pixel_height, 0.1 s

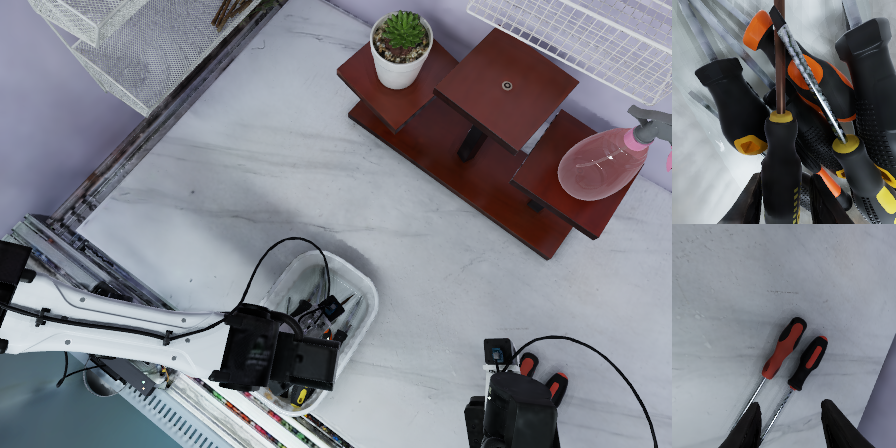R 250 640 -52, 44 84 33, 89 -46 0, 43. L -79 716 21, 5 100 4, 60 0 -80, 35. Camera 759, 0 95 31, 100 0 0

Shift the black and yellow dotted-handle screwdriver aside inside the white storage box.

R519404130504490488501 L282351038500499500501
